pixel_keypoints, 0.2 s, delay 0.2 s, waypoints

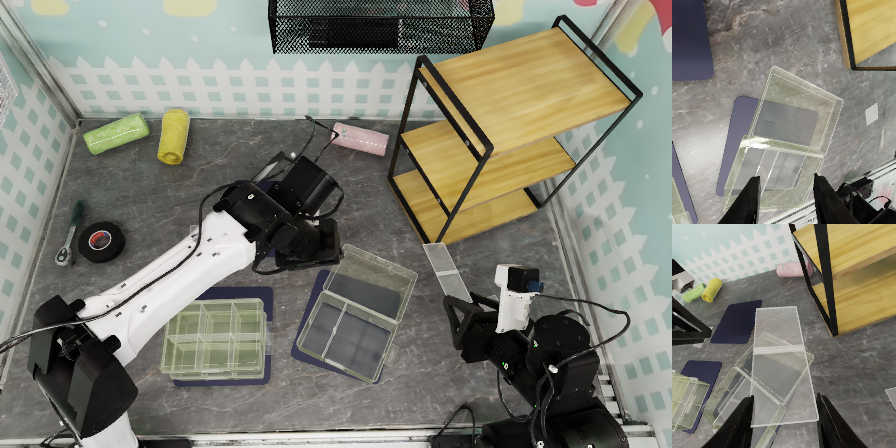R 196 122 688, -39 -49 78, 89 1 45, 44. L -16 54 763, 38 30 88, 93 -17 -34, 39. Camera 863, 4 -47 -88

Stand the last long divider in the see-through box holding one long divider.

R663708493614613507623616479 L451498481507520475474535482
